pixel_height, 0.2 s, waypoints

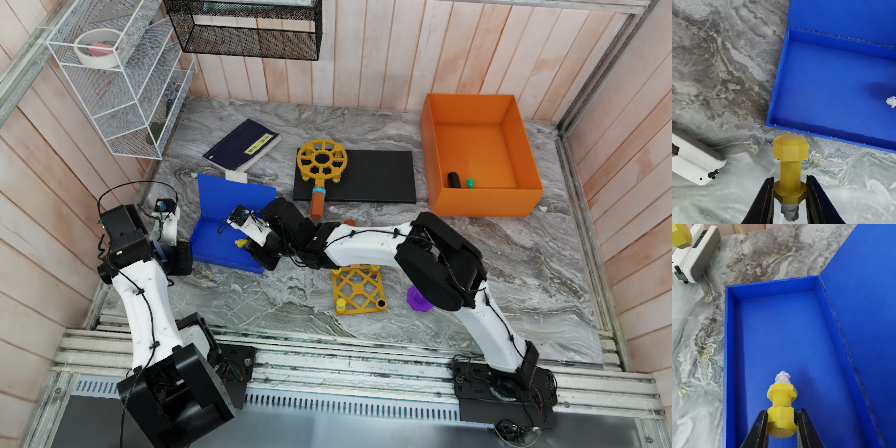R -188 834 453, -75 59 30, 37 0 93, 19. L -322 792 403, 0 85 52, 100 0 0, 18. Camera 894, 1 85 52, 100 -1 0

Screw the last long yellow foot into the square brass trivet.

R248244059500500501486 L180255101500500500495
